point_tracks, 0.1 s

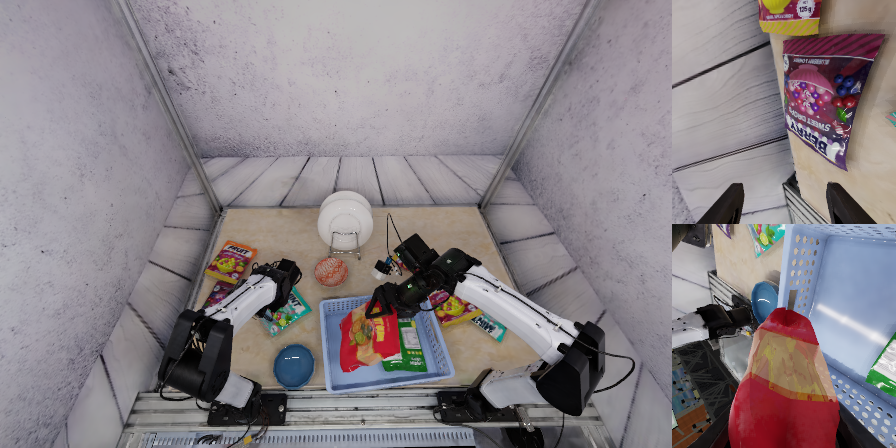R 104 228 709, -67 63 40, 69 32 65, 57. L -294 226 836, -79 22 58, 55 66 51, 55. Camera 900, -1 -66 -75
0: (414.7, 289.1, 0.661)
1: (368.1, 313.2, 0.683)
2: (386.4, 316.5, 0.734)
10: (262.6, 297.7, 0.766)
11: (245.8, 307.0, 0.855)
12: (227.2, 293.6, 0.817)

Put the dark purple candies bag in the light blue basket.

0: (413.7, 293.4, 0.681)
1: (372.0, 316.1, 0.715)
2: (379.7, 316.9, 0.741)
10: (263.1, 301.7, 0.787)
11: (247.0, 310.3, 0.876)
12: (228.6, 297.4, 0.837)
